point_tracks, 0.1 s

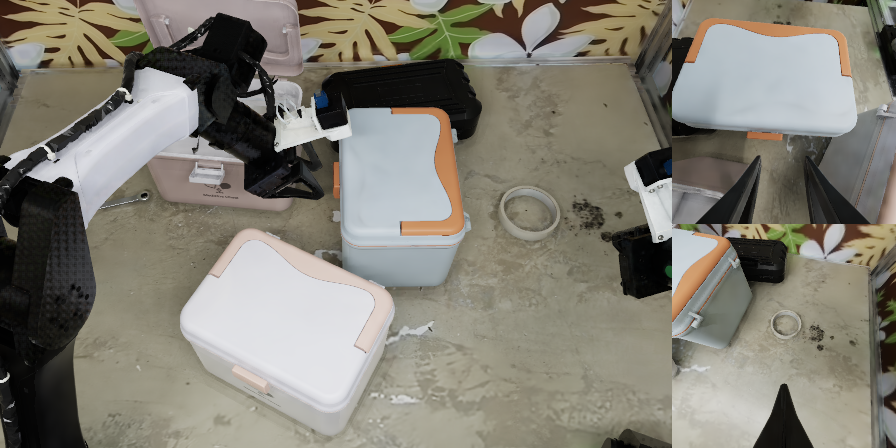R 334 21 725, -21 -17 96, 96 -23 17, 0. L -30 -58 789, 65 39 66, 7 82 -56, 45. Camera 789, 0 -54 -84
0: (699.4, 266.4, 0.609)
1: (612.5, 244.2, 0.723)
2: (627.5, 240.1, 0.726)
10: (242.7, 132.7, 0.710)
11: (313.9, 198.7, 0.770)
12: (311.4, 159.0, 0.807)

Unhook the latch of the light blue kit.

0: (699.4, 266.5, 0.609)
1: (612.5, 244.3, 0.723)
2: (627.4, 240.3, 0.726)
10: (243.4, 127.4, 0.728)
11: (316.8, 189.7, 0.785)
12: (315.0, 150.7, 0.820)
